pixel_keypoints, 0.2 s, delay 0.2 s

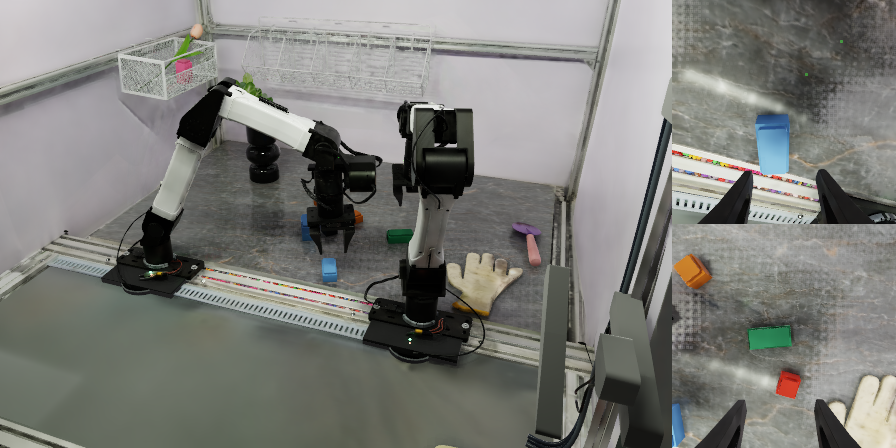R 176 -53 1314, 1 65 76, 100 1 -2, 52. L -7 52 1261, 5 86 50, 100 -8 3, 50. Camera 735, 0 -87 -49

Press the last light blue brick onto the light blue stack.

R581409500561465500590466500 L493474504512543505477546503
